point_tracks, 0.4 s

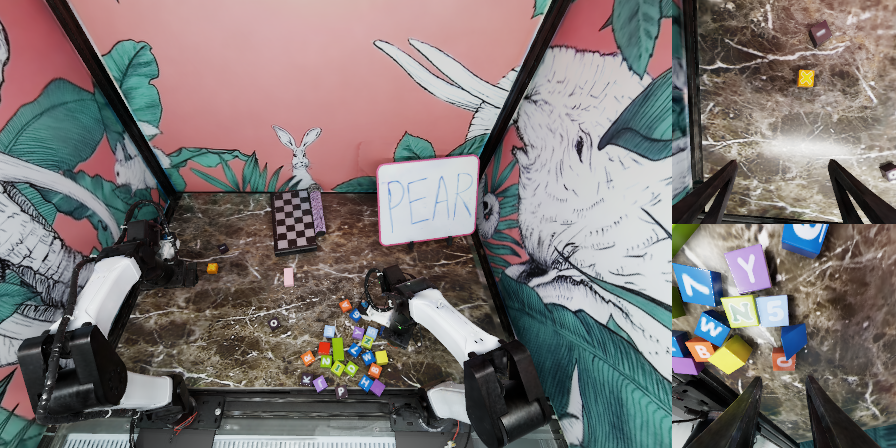R 163 300 836, 0 63 78, 46 -69 56, 46. L -437 159 856, -3 38 93, 99 -8 6, 93. Camera 895, 0 -62 -78
0: (403.8, 317.8, 0.742)
1: (391.9, 346.5, 0.817)
2: (400.6, 324.6, 0.854)
10: (155.7, 271.2, 0.745)
11: (198.9, 279.6, 0.859)
12: (156.9, 283.5, 0.853)

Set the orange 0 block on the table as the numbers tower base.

0: (402.7, 317.3, 0.758)
1: (390.9, 345.2, 0.833)
2: (399.6, 323.8, 0.870)
10: (155.6, 271.0, 0.745)
11: (198.8, 279.5, 0.859)
12: (156.9, 283.3, 0.852)
